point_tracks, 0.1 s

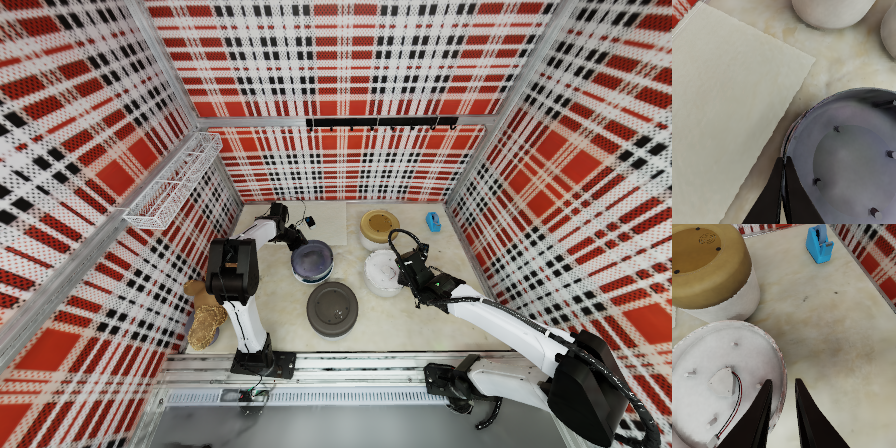R 273 173 728, 21 -2 98, 95 23 -20, 24. L -134 79 875, 51 31 80, 48 67 -56, 4. Camera 796, -1 -64 -77
0: (417.5, 281.9, 0.611)
1: (405.2, 270.1, 0.732)
2: (417.7, 273.5, 0.723)
10: (285.7, 234.8, 0.778)
11: (306.3, 244.3, 0.868)
12: (304.1, 240.3, 0.882)

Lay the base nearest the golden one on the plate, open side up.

0: (417.4, 281.9, 0.611)
1: (405.2, 270.2, 0.732)
2: (417.6, 273.5, 0.723)
10: (285.9, 237.1, 0.793)
11: (306.1, 245.7, 0.883)
12: (304.3, 242.4, 0.894)
